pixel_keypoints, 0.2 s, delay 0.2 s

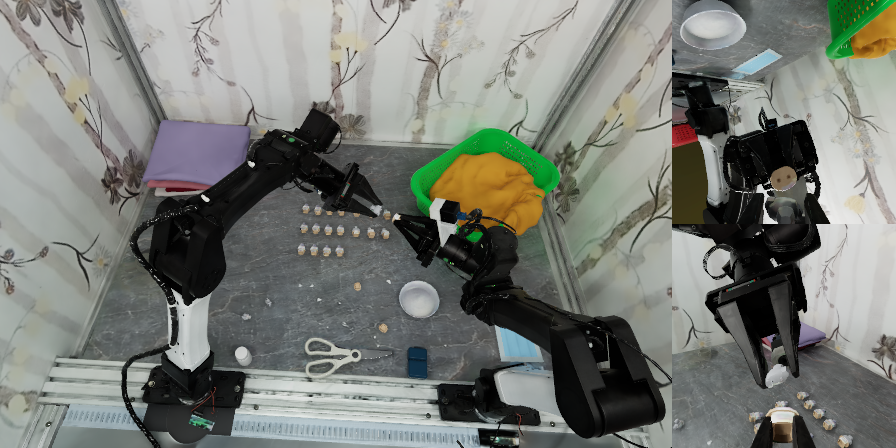R 134 -4 784, -84 -48 24, 54 -69 49, 13. L 76 -34 792, 83 49 25, 45 -87 21, 20. Camera 877, 2 -56 -83

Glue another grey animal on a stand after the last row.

R619541495563502492569489488 L492430505545465496538486498
